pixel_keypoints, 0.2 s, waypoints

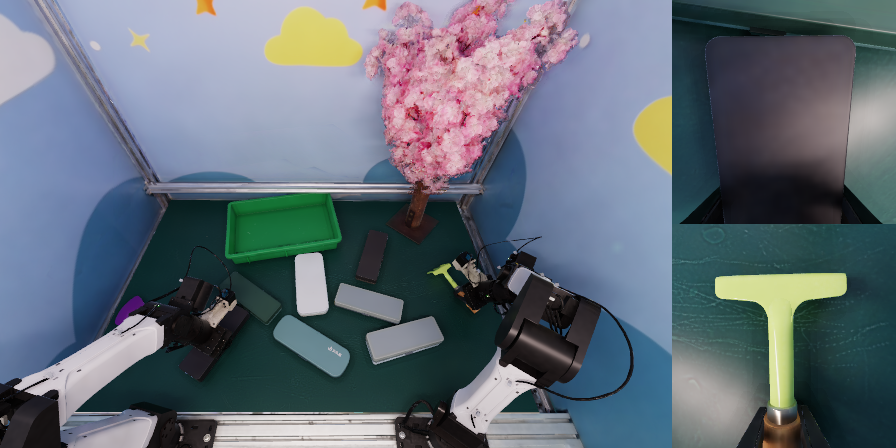R 372 205 865, -32 24 92, 87 -32 39, 22. L -313 300 763, 9 48 87, 90 34 -28, 68. Camera 808, 1 -65 -76

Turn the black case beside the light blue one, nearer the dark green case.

R658575441620581455626577446 L356653460391672472369657461
